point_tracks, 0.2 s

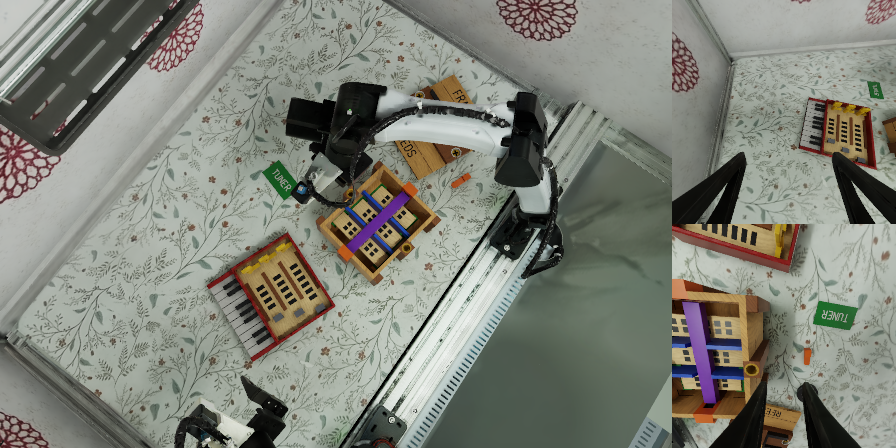R -1 -99 881, -12 30 95, -73 -67 12, 35. L -173 290 716, -57 -38 73, 67 -73 15, 89. Camera 985, 0 -19 -98
0: (343.7, 145.1, 0.767)
1: (345.8, 182.7, 0.878)
2: (325.2, 164.2, 0.884)
10: (261.3, 464.4, 0.629)
11: (250.7, 379.9, 0.724)
12: (202.9, 433.9, 0.708)

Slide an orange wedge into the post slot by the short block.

0: (335.1, 139.6, 0.801)
1: (341.3, 174.4, 0.913)
2: (320.9, 156.8, 0.920)
10: (261.2, 464.3, 0.629)
11: (251.0, 379.6, 0.724)
12: (202.8, 434.0, 0.708)
